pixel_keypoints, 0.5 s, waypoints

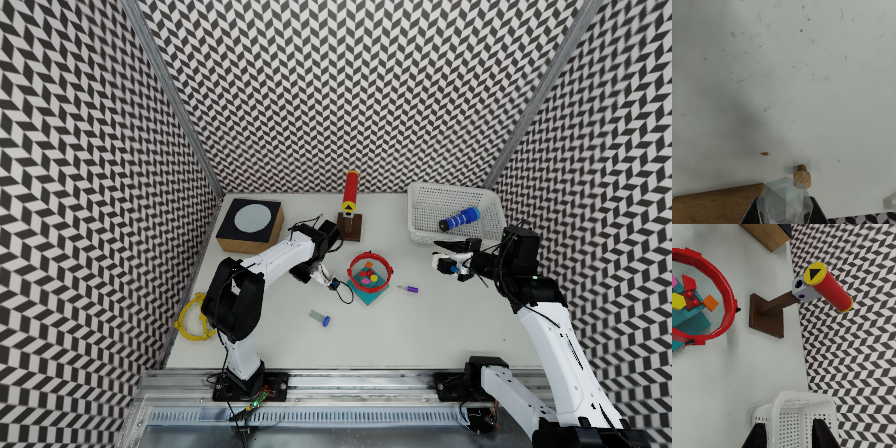R 270 67 723, -64 -24 73, 9 -97 -24, 27. L -111 156 889, -29 43 85, -49 70 -52, 23. Camera 881, 0 -62 -79

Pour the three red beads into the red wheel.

R649561500600552501604523499 L477565580467585577471578563
